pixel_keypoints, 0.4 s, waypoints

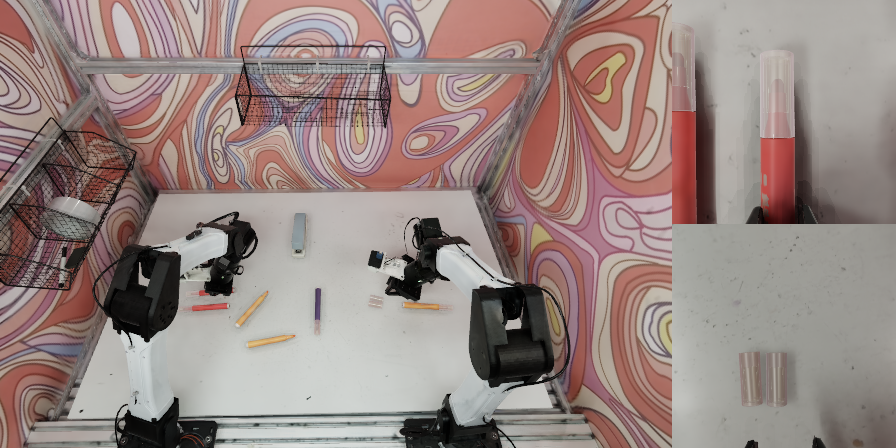R 141 165 904, -46 45 76, 28 -74 61, 26. L -336 183 961, -45 59 67, -8 -78 63, 15. Camera 878, 0 -63 -77

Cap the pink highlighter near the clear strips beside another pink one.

R584572498552606500555587495 L388571499376598490375608499
